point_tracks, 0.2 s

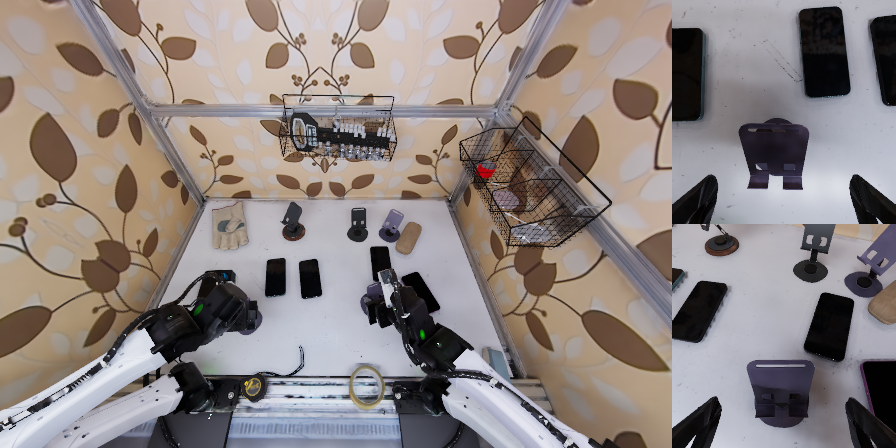R 133 204 708, -26 -22 94, 94 -27 20, 92. L -272 241 681, -1 14 99, 100 -4 2, 92. Camera 801, 0 -64 -77
0: (403.6, 319.2, 0.595)
1: (364.2, 301.3, 0.697)
2: (399.3, 288.5, 0.719)
10: (218.2, 321.7, 0.562)
11: (258.6, 309.7, 0.682)
12: (217.9, 311.7, 0.680)

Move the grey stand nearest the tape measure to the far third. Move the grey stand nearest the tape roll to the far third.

0: (401.8, 322.2, 0.600)
1: (362.0, 303.6, 0.699)
2: (397.1, 290.5, 0.724)
10: (217.2, 322.4, 0.564)
11: (257.1, 309.9, 0.685)
12: (215.9, 312.4, 0.680)
